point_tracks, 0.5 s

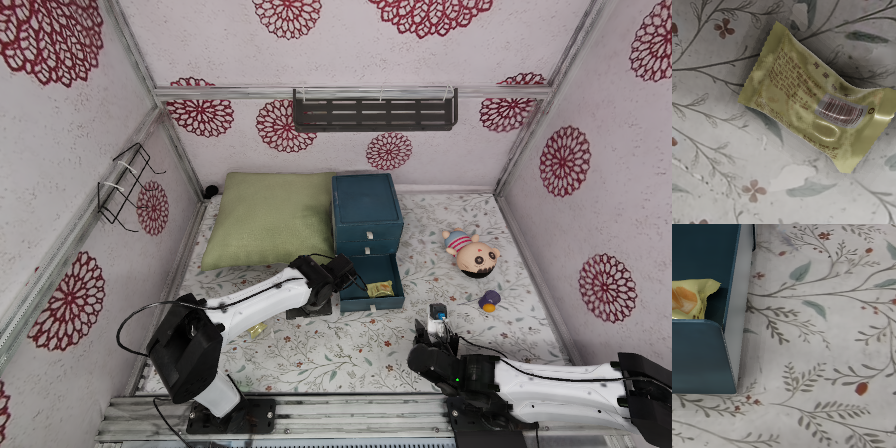R 231 258 818, -6 -39 92, 100 -6 4, 35. L -79 216 820, -19 39 90, 97 -5 23, 62. Camera 885, -1 -64 -77
0: (441.9, 359.7, 0.708)
1: (414.4, 324.4, 0.817)
2: (435.4, 322.7, 0.819)
10: (311.4, 298.9, 0.712)
11: (321.0, 305.3, 0.830)
12: (289.9, 308.7, 0.811)

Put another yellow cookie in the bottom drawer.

0: (441.9, 359.7, 0.708)
1: (414.2, 324.5, 0.818)
2: (435.7, 322.8, 0.819)
10: (279.6, 313.3, 0.712)
11: (286.8, 307.6, 0.837)
12: (258.5, 324.3, 0.803)
